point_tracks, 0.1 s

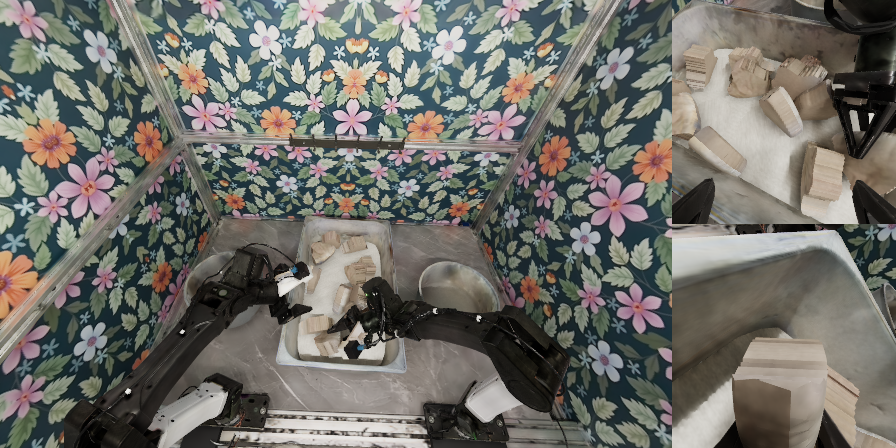R 0 315 741, -84 47 27, -49 -87 -4, 37. L -92 186 713, 70 20 68, 35 74 -58, 91. Camera 865, 1 -69 -72
0: (373.8, 320.9, 0.709)
1: (341.0, 345.4, 0.742)
2: (330.9, 328.0, 0.740)
10: (261.9, 292.3, 0.631)
11: (307.8, 312.7, 0.681)
12: (296.4, 275.8, 0.745)

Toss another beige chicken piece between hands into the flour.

0: (373.9, 322.1, 0.710)
1: (341.5, 347.5, 0.741)
2: (331.4, 330.5, 0.740)
10: (261.9, 292.3, 0.631)
11: (307.9, 312.9, 0.681)
12: (296.4, 275.6, 0.746)
